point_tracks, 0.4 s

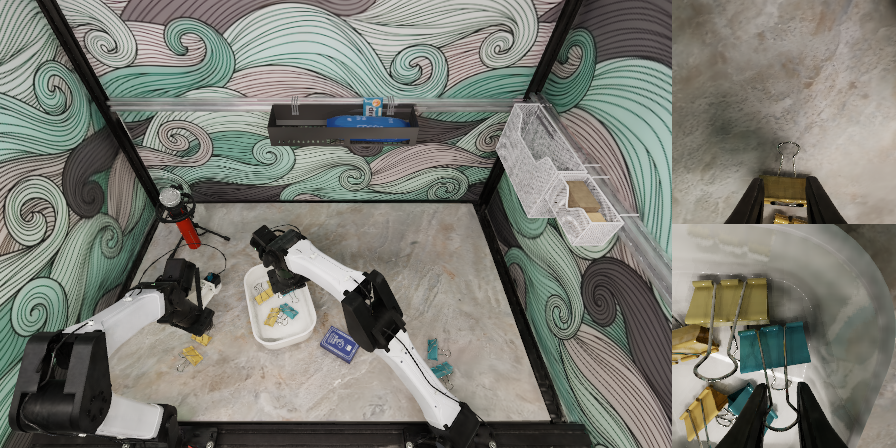R -124 174 969, -3 49 87, 92 -32 21, 19. L -347 261 906, 6 48 88, 93 30 -23, 32. Camera 893, 0 -66 -75
0: (287.7, 270.6, 0.864)
1: (284.8, 289.0, 0.965)
2: (298.2, 283.9, 0.973)
10: (182.8, 311.9, 0.801)
11: (211.7, 327.4, 0.900)
12: (195.1, 320.1, 0.912)

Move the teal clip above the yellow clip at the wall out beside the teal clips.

0: (287.8, 266.0, 0.839)
1: (286.1, 281.9, 0.944)
2: (293.1, 279.3, 0.949)
10: (179.6, 307.9, 0.783)
11: (209.4, 324.4, 0.882)
12: (192.5, 317.1, 0.894)
